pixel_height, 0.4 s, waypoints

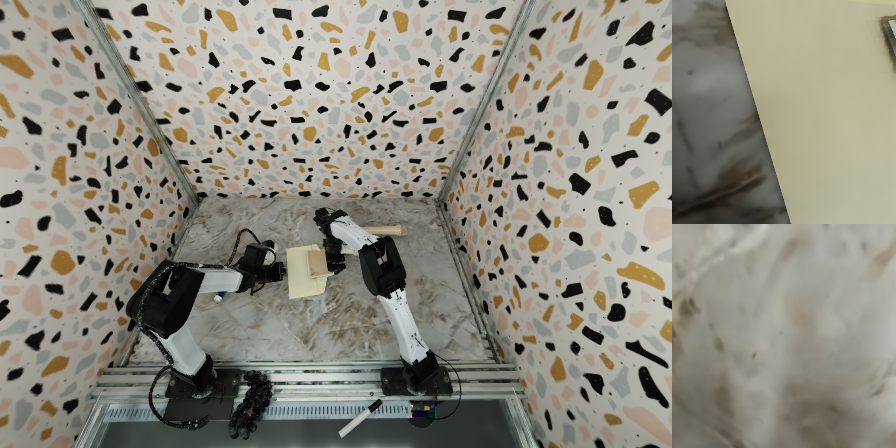R 3 870 530, 1 100 0, 17 0 -99, 93. L -187 869 486, 45 74 50, 88 -45 -12, 0. Camera 883, 1 77 64, 100 -1 0

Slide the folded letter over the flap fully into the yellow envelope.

R328264015498500500501 L285271014499500500500
